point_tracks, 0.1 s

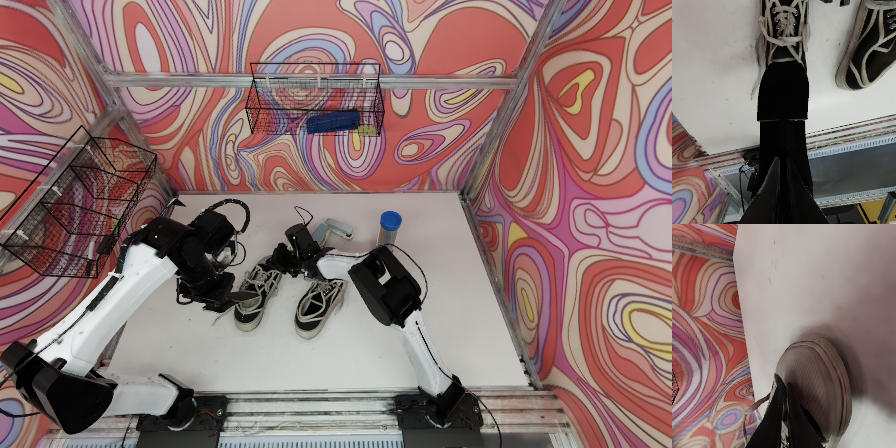R -206 120 963, -79 14 60, 56 58 59, 3. L -269 175 705, 1 62 78, 98 16 -15, 7. Camera 873, 0 -63 -78
0: (297.4, 259.7, 0.891)
1: (267.5, 260.5, 0.956)
2: (272.5, 264.3, 0.970)
10: (199.5, 274.6, 0.611)
11: (223.7, 301.9, 0.703)
12: (212.9, 299.5, 0.707)

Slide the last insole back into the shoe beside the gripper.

0: (299.2, 265.0, 0.904)
1: (271.0, 267.8, 0.973)
2: (276.1, 271.6, 0.985)
10: (202.5, 272.1, 0.625)
11: (223.9, 299.2, 0.716)
12: (216.0, 297.4, 0.719)
